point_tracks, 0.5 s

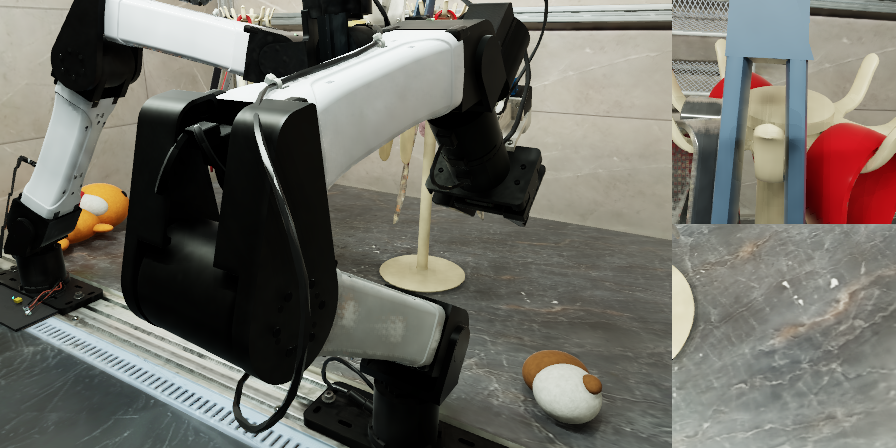R 183 -15 587, 42 47 78, 80 21 -56, 56. L 117 -240 693, 61 -30 73, 79 14 -60, 5. Camera 372, 0 -94 -34
0: (473.8, 150.3, 0.494)
1: (464.7, 205.0, 0.608)
2: (530.1, 217.9, 0.566)
10: (373.0, 50.7, 0.605)
11: (430.9, 45.1, 0.686)
12: (414.2, 46.4, 0.701)

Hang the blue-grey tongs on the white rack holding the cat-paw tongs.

0: (473.7, 150.3, 0.494)
1: (464.7, 205.1, 0.608)
2: (529.9, 218.0, 0.566)
10: (380.7, 70.5, 0.609)
11: (440.4, 63.2, 0.688)
12: (413.5, 63.7, 0.710)
